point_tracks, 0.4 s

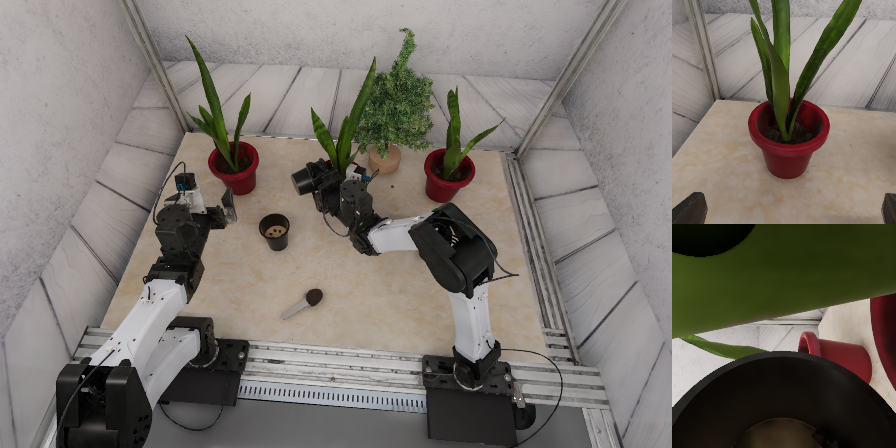R -60 -123 911, -60 -64 49, 5 57 82, 70. L -300 -72 828, -1 -73 68, 100 -2 -1, 95. Camera 881, 1 -55 -84
0: (340.9, 205.0, 0.853)
1: (310.8, 164.1, 0.874)
2: (314.6, 188.0, 0.948)
10: (194.4, 231.2, 0.746)
11: (232.6, 192.6, 0.827)
12: (183.7, 193.7, 0.829)

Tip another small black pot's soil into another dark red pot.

0: (346.3, 198.2, 0.859)
1: (320.7, 159.4, 0.896)
2: (314.2, 182.8, 0.940)
10: (194.4, 231.2, 0.746)
11: (232.5, 192.5, 0.827)
12: (183.7, 193.6, 0.828)
